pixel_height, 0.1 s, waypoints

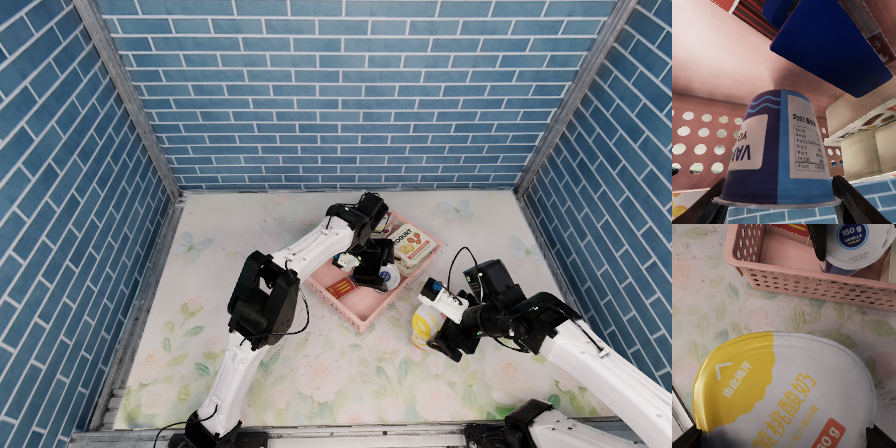R 234 731 324, -40 87 28, 57 -1 82, 85. L 135 774 479, 52 85 -5, 31 -13 94, 74. Camera 874, 1 77 64, 100 -1 0

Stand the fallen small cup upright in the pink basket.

R441327143499500499487 L385281071497501502485
